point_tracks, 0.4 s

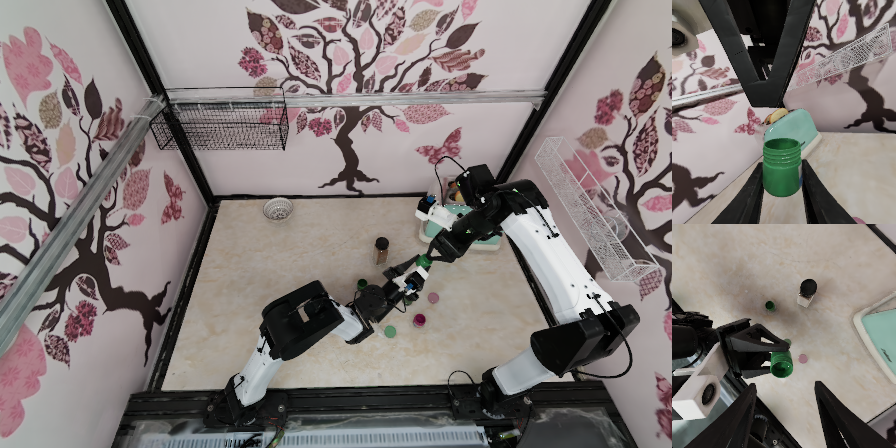R 249 62 739, -35 46 82, 65 -51 57, 61. L 225 106 796, 73 -65 23, 68 72 -12, 32. Camera 890, -1 -64 -77
0: (471.6, 226.9, 0.642)
1: (428.9, 258.3, 0.716)
2: (444.0, 240.1, 0.762)
10: (389.6, 295.4, 0.768)
11: (427.7, 271.0, 0.793)
12: (413.6, 256.5, 0.799)

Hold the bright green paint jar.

0: (470.7, 228.2, 0.644)
1: (429.4, 261.7, 0.715)
2: (443.7, 243.0, 0.763)
10: (371.0, 300.0, 0.755)
11: (405.9, 270.1, 0.783)
12: (394.3, 259.7, 0.786)
